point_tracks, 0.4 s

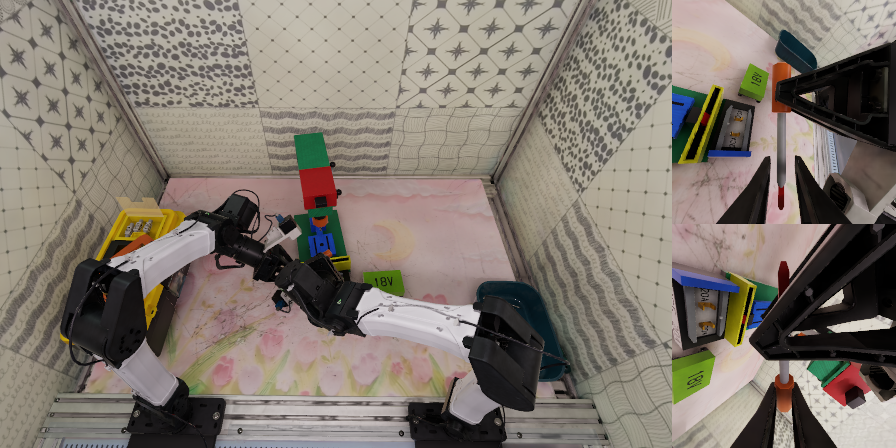R -34 83 792, -5 -41 91, -48 -79 -39, 16. L -95 114 804, 84 45 30, 14 36 -92, 26. Camera 883, 0 -60 -80
0: (322.2, 291.1, 0.683)
1: (325.1, 266.0, 0.799)
2: (317.2, 254.2, 0.785)
10: (247.6, 251.1, 0.769)
11: (295.3, 278.2, 0.783)
12: (294.8, 268.5, 0.826)

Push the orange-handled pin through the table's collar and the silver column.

0: (322.0, 291.2, 0.683)
1: (323.3, 263.5, 0.796)
2: (318.9, 257.0, 0.788)
10: (247.5, 249.9, 0.769)
11: (295.3, 273.7, 0.795)
12: (295.1, 269.4, 0.814)
